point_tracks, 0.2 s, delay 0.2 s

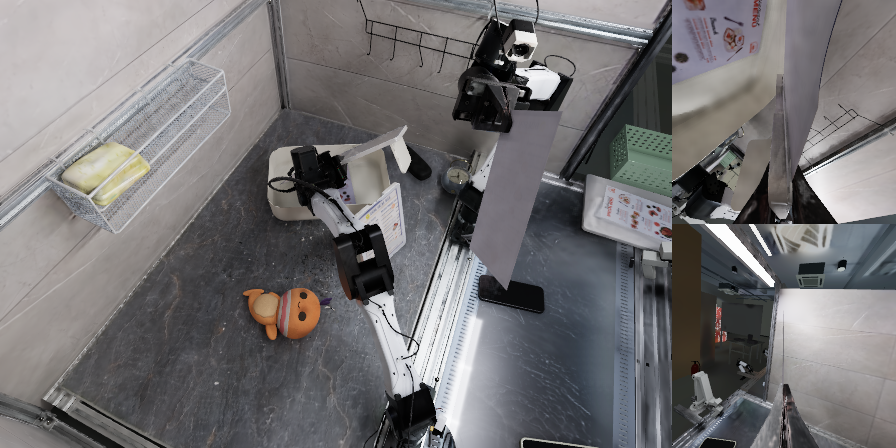R 231 -136 543, -6 58 -81, -99 -15 -3, 1. L 17 -176 1119, 48 -47 74, -44 -86 -25, 14. Camera 955, 0 -60 -80
0: (484.6, 95.7, 0.640)
1: (513.5, 125.2, 0.543)
2: (498.8, 122.8, 0.542)
10: (320.5, 177.6, 1.030)
11: (339.5, 155.9, 1.115)
12: (344.8, 166.7, 1.123)

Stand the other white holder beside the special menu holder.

0: (484.7, 95.7, 0.640)
1: (513.4, 125.0, 0.543)
2: (499.1, 122.7, 0.542)
10: (337.4, 167.7, 1.002)
11: (358.8, 148.3, 1.085)
12: (361.7, 155.0, 1.090)
